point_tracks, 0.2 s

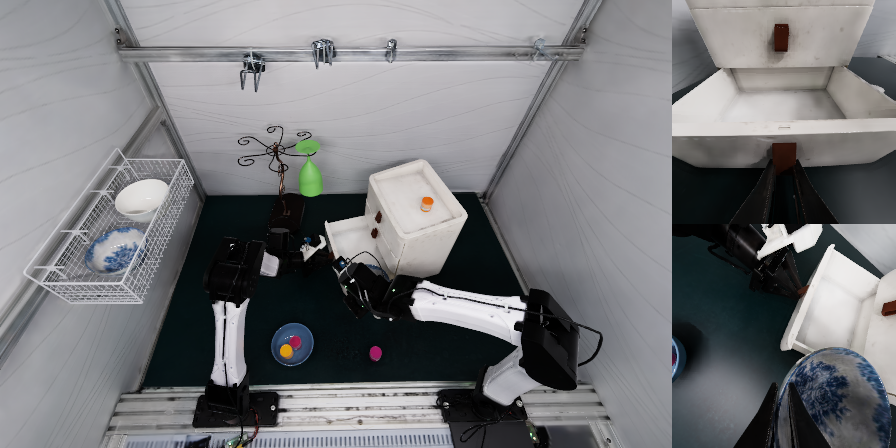R 53 185 819, -26 9 96, 75 -61 25, 9. L -27 116 1004, 92 1 40, 26 74 -62, 15. Camera 879, 0 -64 -76
0: (371.4, 297.9, 0.704)
1: (351.3, 294.9, 0.815)
2: (359.1, 287.8, 0.823)
10: (293.0, 259.9, 0.957)
11: (329.1, 262.9, 0.993)
12: (326.6, 254.5, 1.015)

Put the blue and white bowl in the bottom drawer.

0: (355.8, 272.3, 0.735)
1: (340.4, 270.1, 0.849)
2: (346.1, 266.2, 0.854)
10: (293.1, 259.9, 0.956)
11: (329.0, 262.5, 0.994)
12: (326.8, 254.9, 1.014)
